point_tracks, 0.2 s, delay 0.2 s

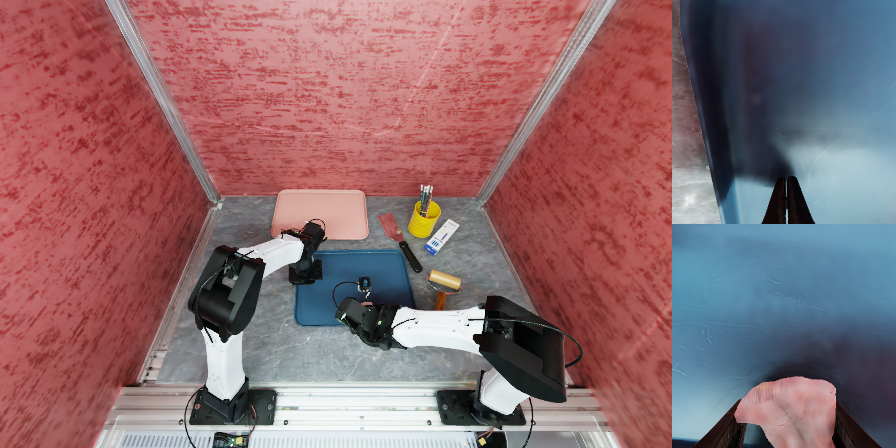R 84 268 779, -5 9 99, 99 -9 6, 52. L -89 192 851, 5 59 81, 100 -9 0, 0. Camera 797, 1 -63 -77
0: (370.9, 323.9, 0.660)
1: (351.8, 313.5, 0.777)
2: (375.4, 310.9, 0.781)
10: (303.8, 265.3, 0.754)
11: (312.3, 281.6, 0.851)
12: (306.3, 282.1, 0.851)

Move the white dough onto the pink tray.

0: (372.3, 323.9, 0.643)
1: (356.1, 313.2, 0.761)
2: (372.8, 311.2, 0.764)
10: (303.7, 268.2, 0.759)
11: (311.8, 285.0, 0.854)
12: (305.8, 285.5, 0.854)
